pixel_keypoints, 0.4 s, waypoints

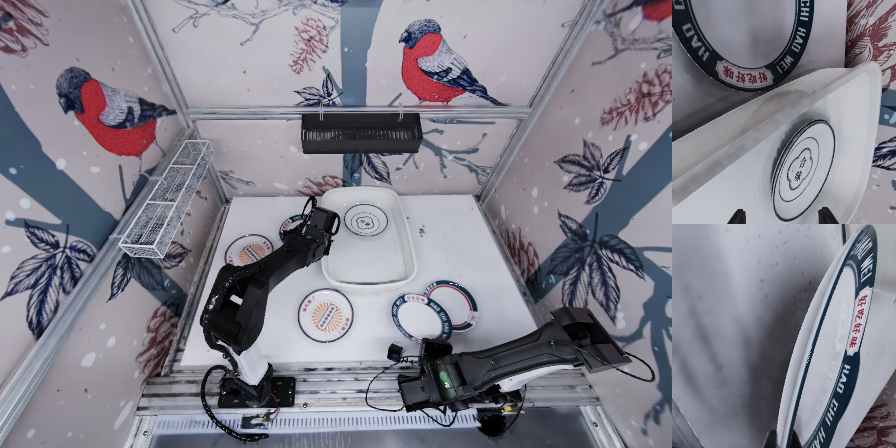R 248 329 746, 7 -9 99, 14 -98 -10, 4. L -45 35 914, 5 -11 99, 8 -99 -11, 35. Camera 868, 0 -65 -76

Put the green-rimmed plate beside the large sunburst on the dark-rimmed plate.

R603644544608634518612628517 L447557475447529473449547477
